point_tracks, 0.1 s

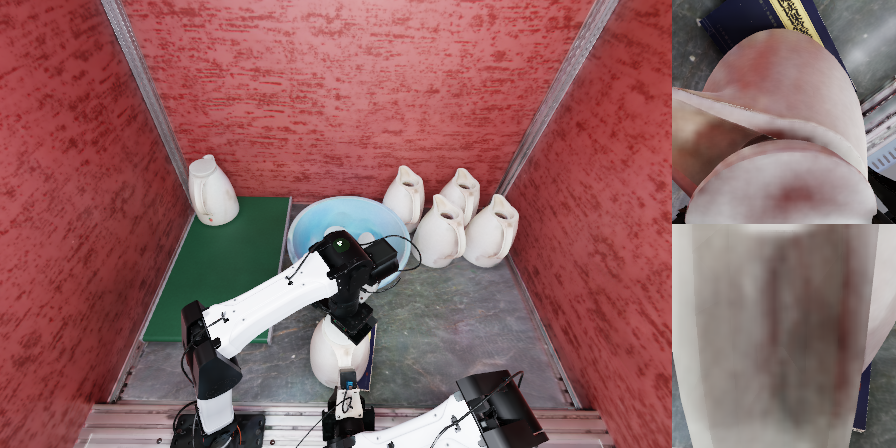R 17 370 685, -7 -23 97, 100 -4 6, 23. L 14 215 665, -1 67 74, 73 51 -45, 77. Camera 867, 3 -67 -74
0: (349.6, 441.3, 0.569)
1: (333.8, 392.4, 0.684)
2: (353.3, 391.0, 0.687)
10: (344.0, 296.6, 0.576)
11: (360.0, 339.7, 0.643)
12: (326.2, 310.1, 0.687)

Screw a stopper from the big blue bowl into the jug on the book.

0: (349.8, 441.8, 0.568)
1: (338.9, 392.2, 0.683)
2: (347.9, 391.5, 0.685)
10: (345.0, 297.6, 0.581)
11: (349.9, 341.2, 0.648)
12: (335.5, 308.9, 0.695)
